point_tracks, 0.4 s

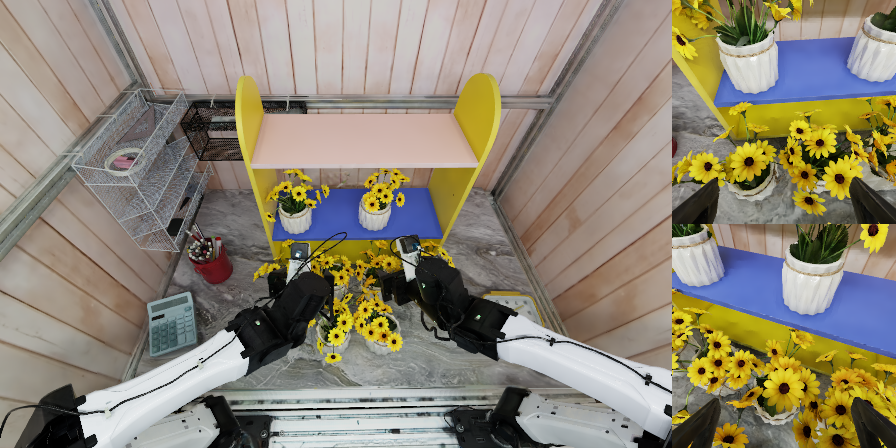R 146 102 691, -31 -33 89, 93 -30 22, 94. L -71 113 673, 4 -39 92, 100 5 -3, 93. Camera 802, 0 -64 -77
0: (426.8, 294.4, 0.585)
1: (375.5, 274.9, 0.679)
2: (417.8, 259.0, 0.704)
10: (296.8, 306.2, 0.563)
11: (329.8, 273.8, 0.672)
12: (281.4, 271.3, 0.675)

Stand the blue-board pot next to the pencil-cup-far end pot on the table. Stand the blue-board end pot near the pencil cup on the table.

0: (417.5, 271.9, 0.612)
1: (370.6, 250.7, 0.705)
2: (412.9, 238.9, 0.727)
10: (302.0, 281.0, 0.596)
11: (324.7, 247.8, 0.707)
12: (277.4, 252.7, 0.697)
